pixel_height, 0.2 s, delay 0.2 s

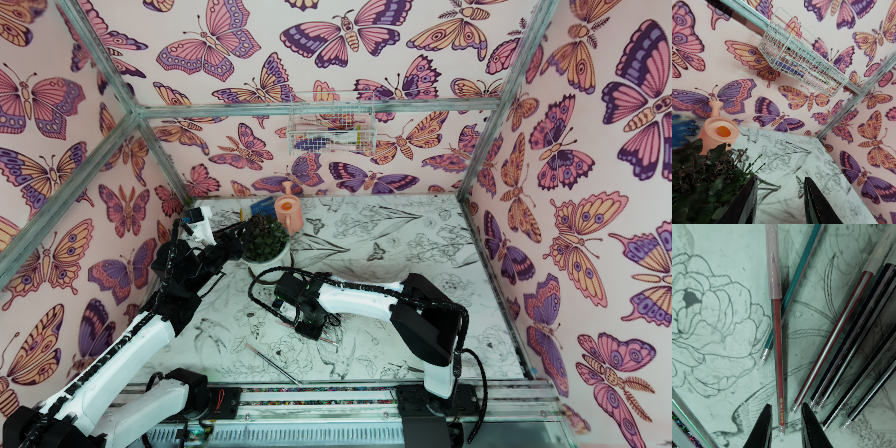R -83 804 292, -13 99 5, 35 0 94, 23. L -244 550 456, 46 4 89, 76 -54 -37, 33. Camera 864, -2 77 64, 100 2 0

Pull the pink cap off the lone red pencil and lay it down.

R314331048499498495501 L244226314500500500499
